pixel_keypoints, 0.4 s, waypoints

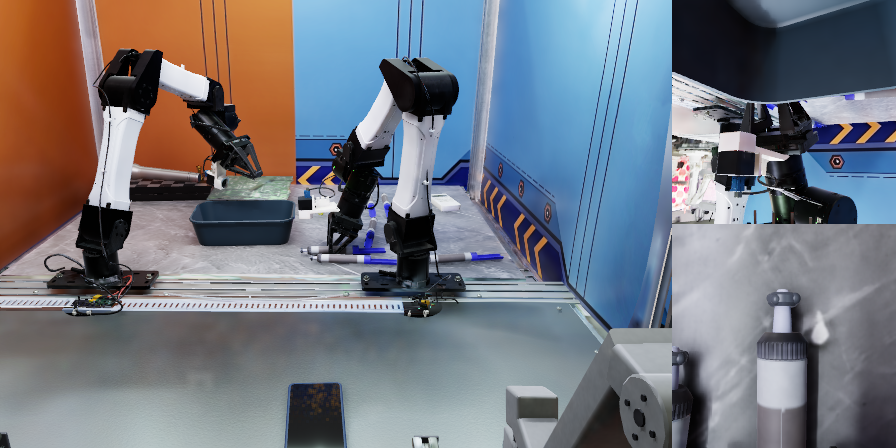R -7 53 1244, -39 88 28, -6 -32 94, 41. L -195 -123 1302, 70 71 -10, 42 -29 86, 24. Camera 491, 0 -94 -34

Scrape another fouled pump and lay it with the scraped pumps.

R518465501498541503496528498 L385371500421422492417424508
